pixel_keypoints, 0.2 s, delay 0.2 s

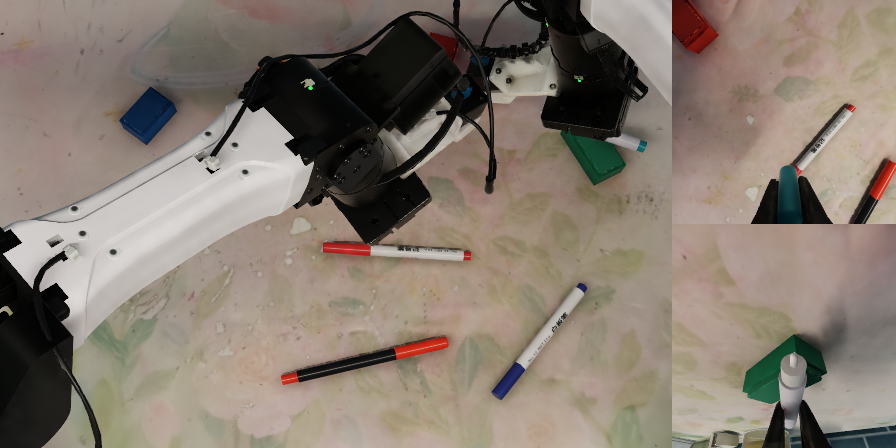R 251 -94 878, 32 40 86, 34 -89 29, 11. L 44 -27 822, 25 16 95, 57 77 -28, 13. Camera 855, -3 -33 -94

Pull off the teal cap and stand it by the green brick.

R753256500763377499767350496 L517411500555469502542443498
